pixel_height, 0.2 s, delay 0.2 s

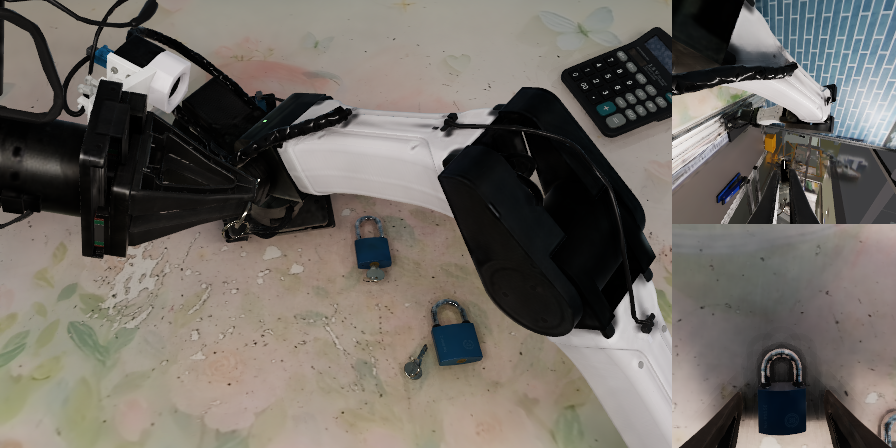R -76 701 482, -6 91 40, 99 -1 16, 67. L -72 386 282, 97 26 -1, 26 -96 4, 9. Camera 716, -1 83 56, 100 1 0

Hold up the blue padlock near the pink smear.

R278216014500500500439 L232193330500500500493
